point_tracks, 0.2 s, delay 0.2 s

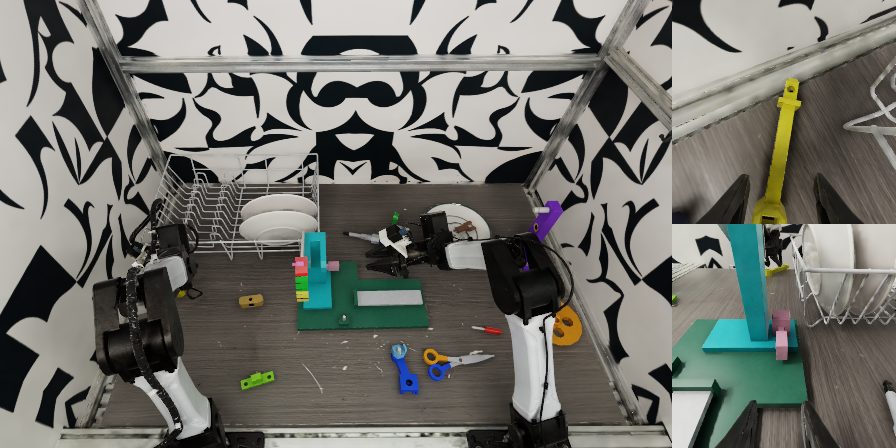R 90 95 985, -97 17 18, -2 -78 63, 31. L -421 139 969, -50 22 84, 45 -76 47, 45. Camera 887, 1 -63 -78
0: (417.7, 253.4, 0.963)
1: (371.7, 269.3, 0.969)
2: (370.1, 252.5, 1.001)
10: (176.8, 273.4, 0.868)
11: (178.2, 268.4, 0.984)
12: (161.4, 289.6, 0.954)

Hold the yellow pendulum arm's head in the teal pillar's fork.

0: (417.8, 253.3, 0.963)
1: (371.7, 269.2, 0.969)
2: (370.2, 252.4, 1.001)
10: (173.6, 274.9, 0.889)
11: (176.2, 269.0, 1.006)
12: (159.4, 290.0, 0.976)
